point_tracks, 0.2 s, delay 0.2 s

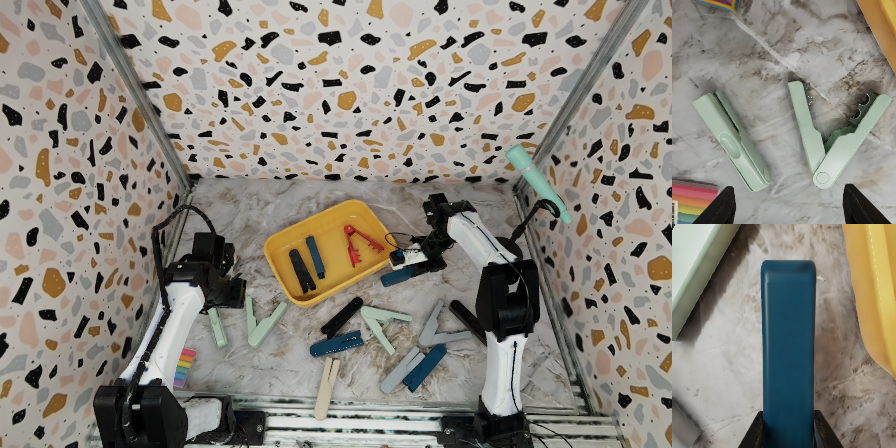R 216 128 1012, -34 63 70, -33 -78 54, 25. L -264 182 891, 1 35 94, 100 3 -2, 60. Camera 986, -1 -57 -82
0: (435.9, 244.3, 0.929)
1: (416.6, 276.4, 1.000)
2: (409.4, 262.8, 1.025)
10: (213.2, 288.6, 0.779)
11: (245.3, 298.1, 0.890)
12: (213.3, 297.0, 0.892)

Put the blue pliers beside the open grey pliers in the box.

0: (439.9, 242.4, 0.902)
1: (417.5, 271.9, 0.979)
2: (414.2, 265.6, 0.990)
10: (213.4, 288.7, 0.779)
11: (245.5, 298.1, 0.891)
12: (213.3, 297.0, 0.892)
